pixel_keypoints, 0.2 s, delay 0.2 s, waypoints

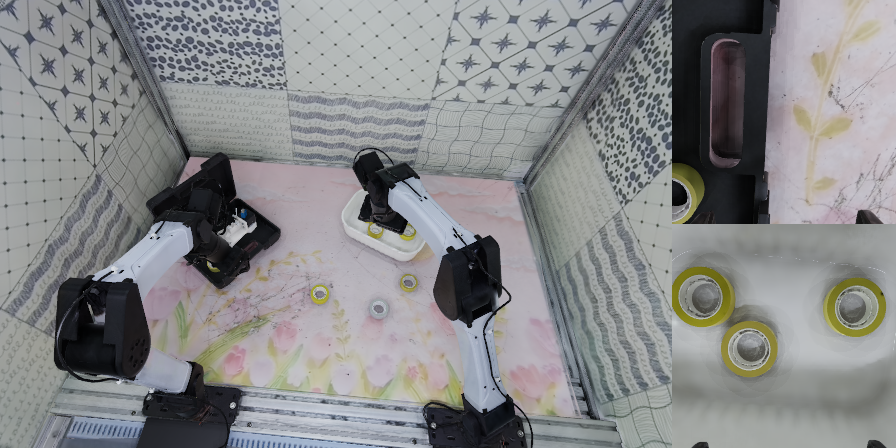R 129 -5 940, 15 29 94, 91 33 -25, 65. L -250 91 899, 20 35 92, 80 48 -35, 67. Camera 886, 1 -57 -82

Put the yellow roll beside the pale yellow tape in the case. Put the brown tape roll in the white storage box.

R560509440542518449577538446 L409550449445586455414555457
